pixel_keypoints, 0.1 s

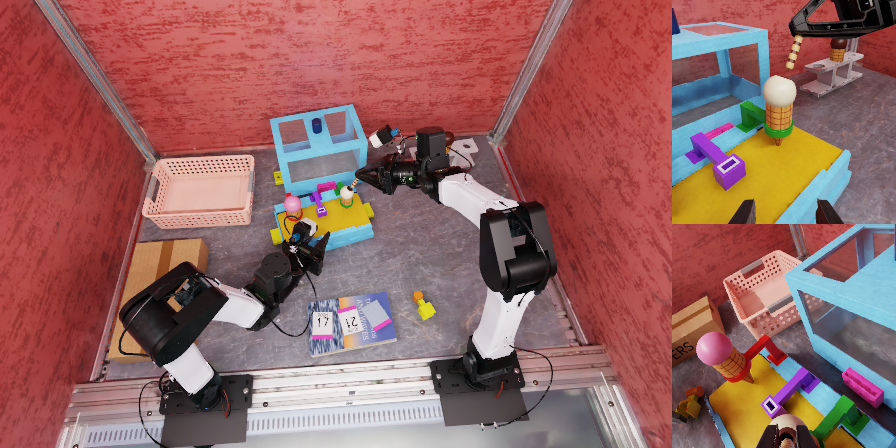R 63 -124 887, -91 -4 41, 35 -57 74, 7. L -38 24 874, 51 -67 54, 86 43 -28, 29. Camera 887, -2 -53 -85

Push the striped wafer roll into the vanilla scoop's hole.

R573423497523427500527422494 L456568500494522499475507501
